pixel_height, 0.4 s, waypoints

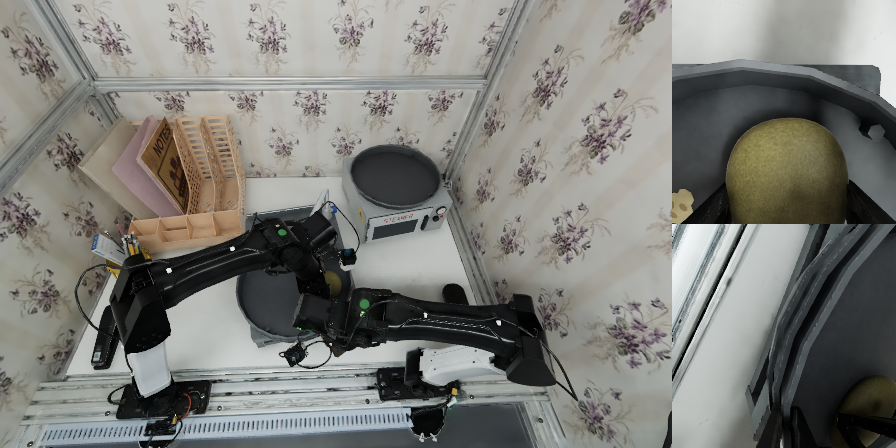R -6 701 255, -24 91 33, -54 -41 74, 5. L -21 704 365, 33 94 8, 24 -1 -97, 68. Camera 844, 2 78 62, 100 -2 0

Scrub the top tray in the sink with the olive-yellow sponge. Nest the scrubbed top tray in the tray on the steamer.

R327327144500500499495 L302271128501480507460
